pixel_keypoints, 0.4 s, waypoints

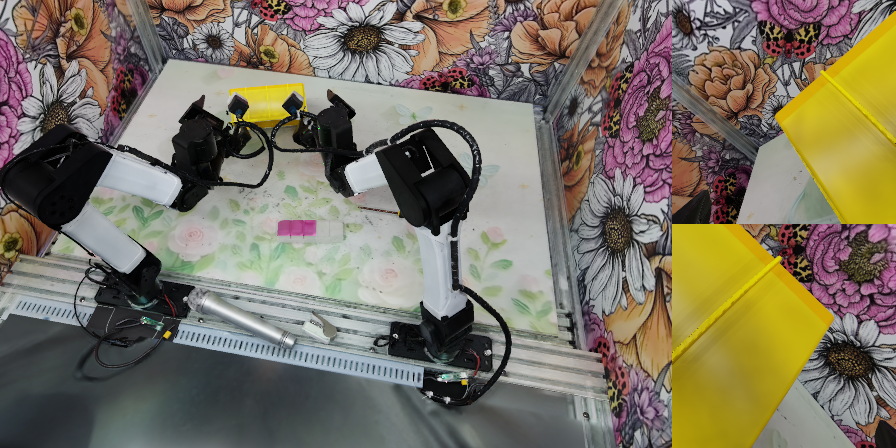R -43 -262 1003, -25 -73 63, 70 -59 -40, 91. L -253 -246 966, 2 -80 60, 76 40 52, 91. Camera 852, 2 -56 -83

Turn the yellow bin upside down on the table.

R496418515463388503492340506 L380436523412397524369355518
